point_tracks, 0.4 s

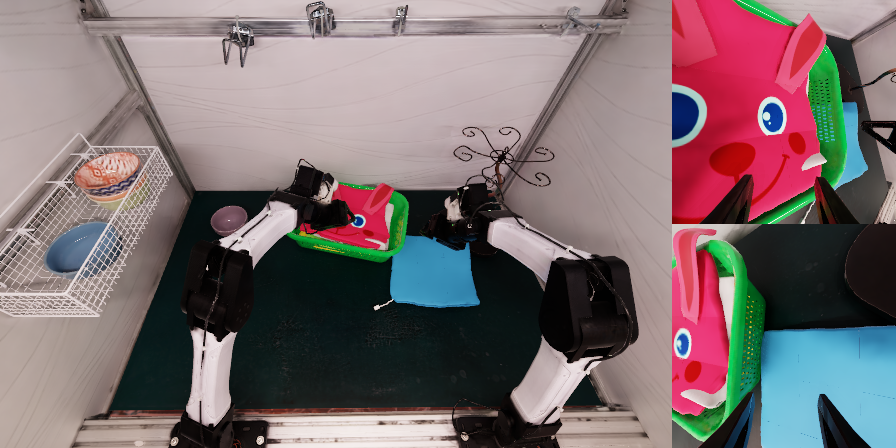R 276 32 861, -30 14 95, 89 39 22, 55. L 24 -12 847, 63 14 76, 78 -16 -61, 48. Camera 793, 0 -64 -77
0: (460.5, 230.3, 0.747)
1: (421.0, 230.1, 0.852)
2: (442.2, 240.0, 0.869)
10: (315.6, 212.6, 0.755)
11: (354.0, 217.7, 0.826)
12: (335.1, 221.8, 0.867)

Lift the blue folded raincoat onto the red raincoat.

0: (478.9, 243.8, 0.740)
1: (435.1, 241.1, 0.842)
2: (457.0, 250.7, 0.863)
10: (330.9, 219.0, 0.722)
11: (369.3, 222.9, 0.794)
12: (348.5, 225.9, 0.836)
